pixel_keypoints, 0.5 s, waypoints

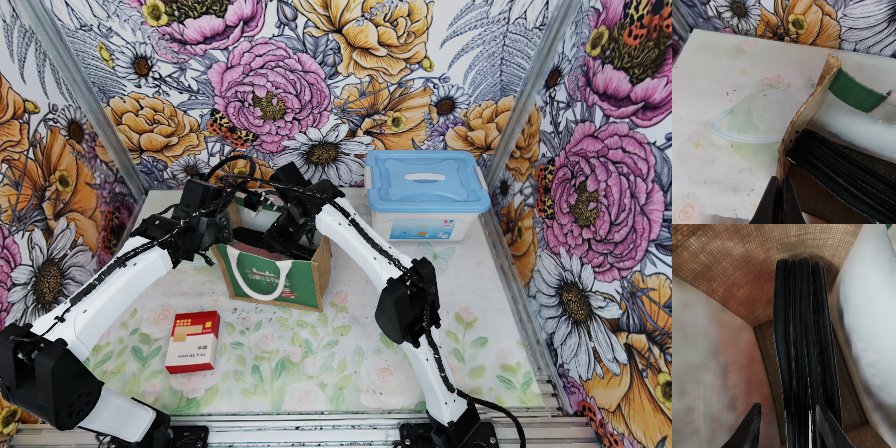R -147 44 860, -53 40 75, 43 -64 64, 37. L -282 3 839, -13 -10 99, 99 -12 11, 5. Camera 879, 0 -65 -76

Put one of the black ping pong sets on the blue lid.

R457508535431547534442526528 L367511500383501500375503500
